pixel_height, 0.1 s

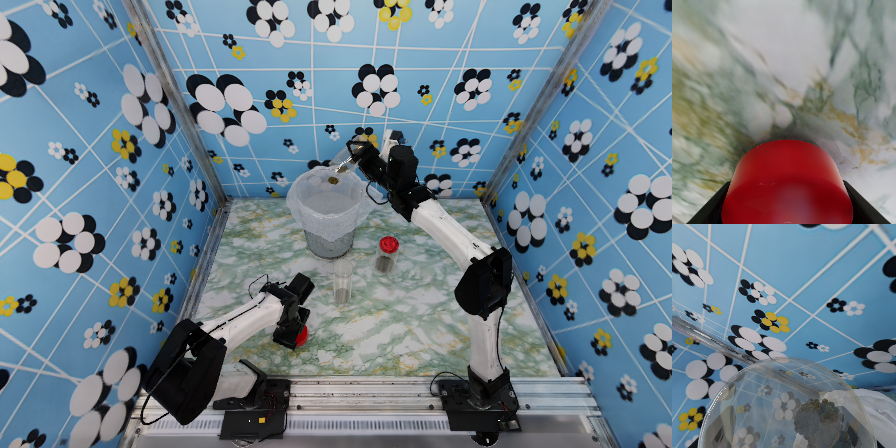R 55 487 679, -58 -1 82, 43 85 31, 67. L -125 857 277, 5 100 1, 33 -2 94, 69. Camera 881, 0 77 64, 100 0 0

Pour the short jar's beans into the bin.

R352150402518502475459 L294334019500498505459
